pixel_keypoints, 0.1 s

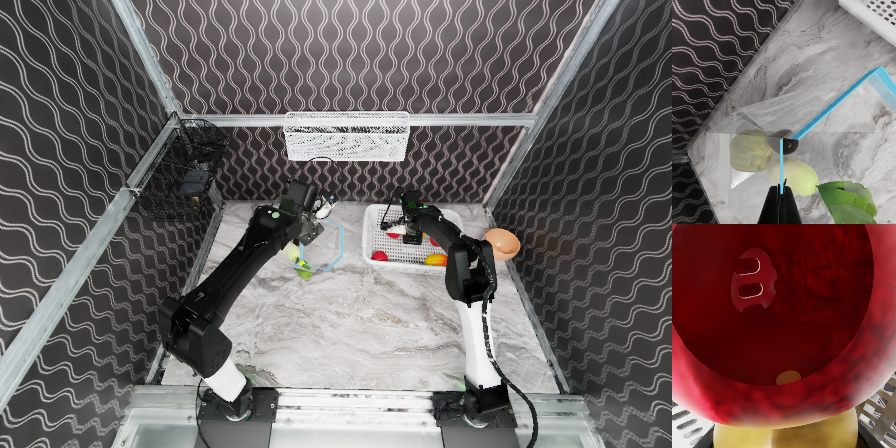R 291 32 1063, 22 21 95, 12 -97 19, 65. L -80 -3 798, 10 -3 99, 66 75 -4, 1. Camera 884, -1 -64 -77

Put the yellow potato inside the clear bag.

R579500486577524488579496486 L463501500474501500471496500
